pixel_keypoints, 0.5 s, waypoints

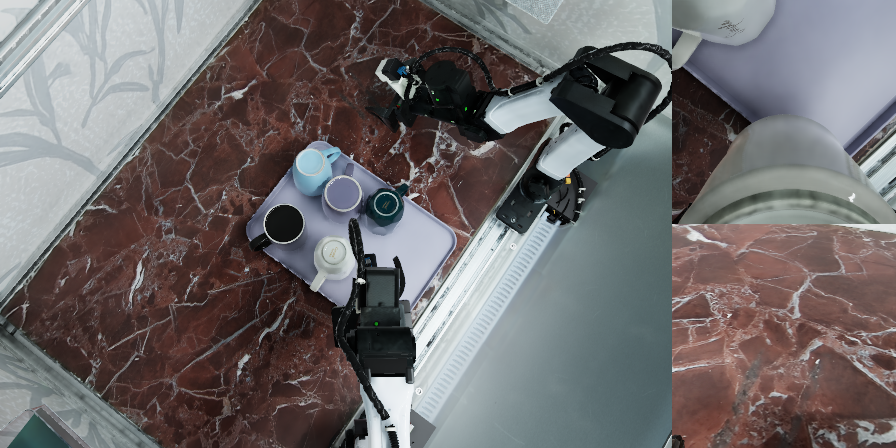R 97 -280 1051, -75 -35 56, 47 -88 8, 94. L 59 166 885, -1 2 100, 99 -10 2, 84. Camera 1040, -1 -20 -98

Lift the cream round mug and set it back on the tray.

R594319500 L540619553557593545511600546
